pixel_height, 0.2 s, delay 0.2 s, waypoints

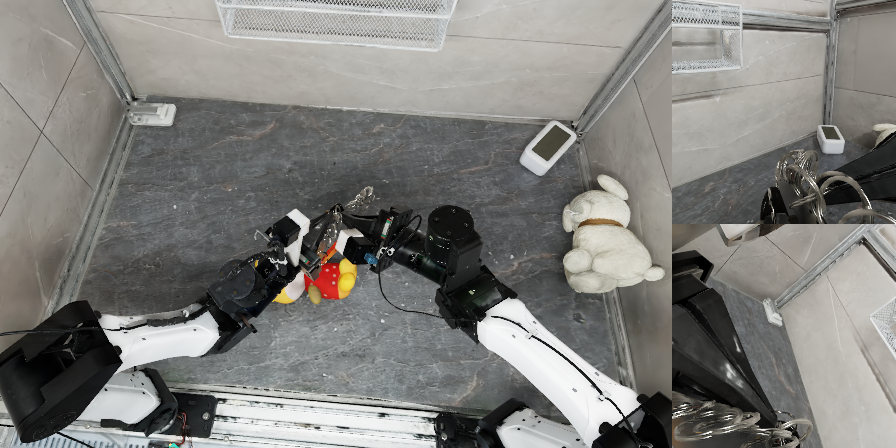R 29 649 343, -82 18 55, 28 -71 65, 2. L -8 668 350, 67 -15 73, 74 3 -67, 2. Camera 924, 1 89 46, 100 -1 0

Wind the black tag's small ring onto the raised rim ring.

R344216278501500500498 L326220255500500500498
